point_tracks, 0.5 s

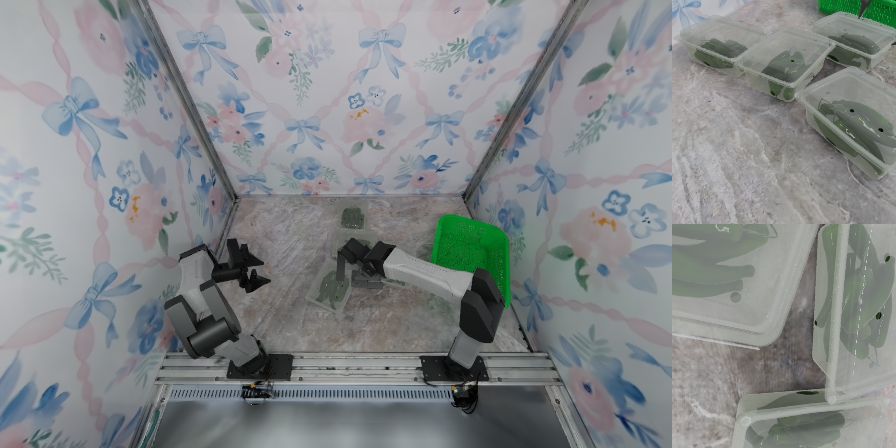R 150 162 857, 5 22 97, 7 -97 21, 74. L -248 167 841, 81 -7 58, 46 70 -55, 73. Camera 886, -1 -62 -78
0: (383.4, 268.9, 0.740)
1: (378.3, 284.0, 0.847)
2: (379.2, 256.8, 0.867)
10: (226.3, 279.9, 0.771)
11: (267.9, 284.0, 0.815)
12: (259.9, 262.2, 0.866)

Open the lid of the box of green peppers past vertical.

0: (382.4, 273.5, 0.761)
1: (377.5, 287.6, 0.868)
2: (378.4, 260.9, 0.888)
